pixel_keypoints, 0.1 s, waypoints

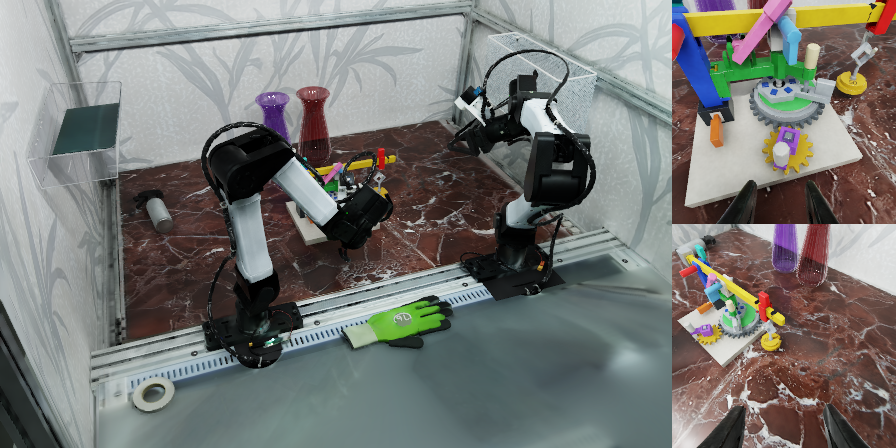R 294 -202 1343, -76 16 64, 48 -52 70, 52. L 21 -16 1316, -8 -20 98, 100 -6 7, 33. Camera 861, 0 -80 -60

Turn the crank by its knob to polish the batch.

R666357500614387498624367502 L513502514521486513496488513
